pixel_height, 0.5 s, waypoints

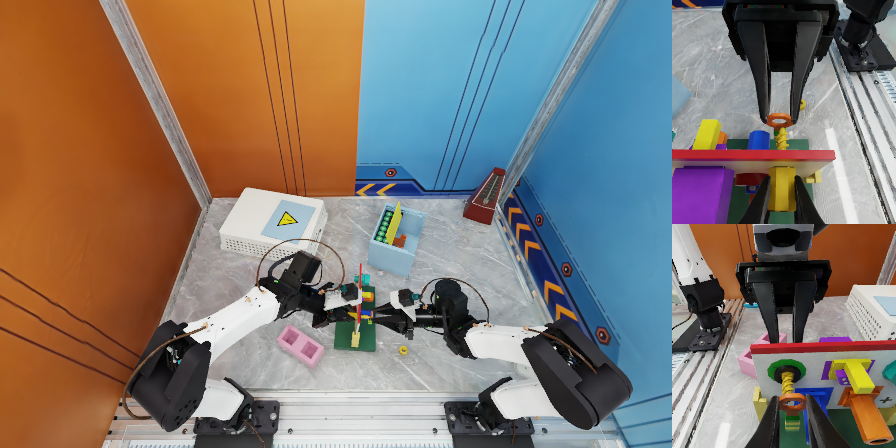R 101 755 329, -98 17 8, 8 0 100, 22. L 32 755 331, 81 58 -6, -7 0 -100, 18. Camera 900, 0 77 64, 100 0 0

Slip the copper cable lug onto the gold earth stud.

R377318138498500499478 L349315145501501499482
